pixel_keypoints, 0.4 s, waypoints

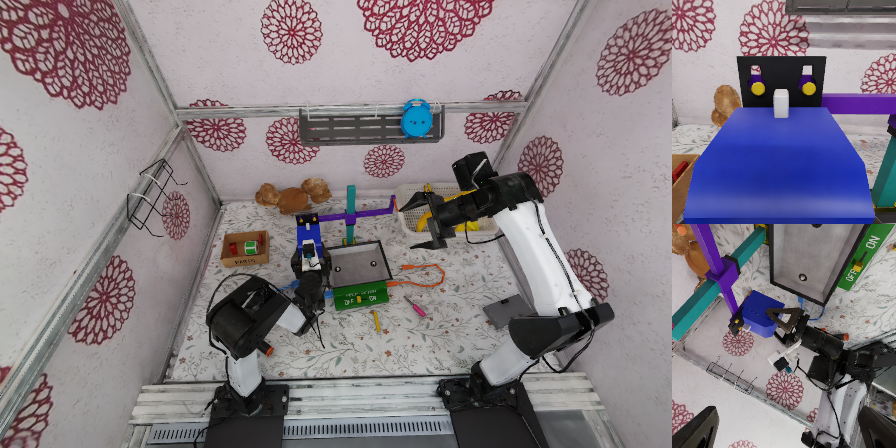R 184 9 683, -69 32 65, 22 95 -22, 90. L -80 75 872, -12 -78 62, 99 -11 6, 72. Camera 881, -2 -64 -77

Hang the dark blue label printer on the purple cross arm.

R621480500568472501580540499 L479590515484538515468540517
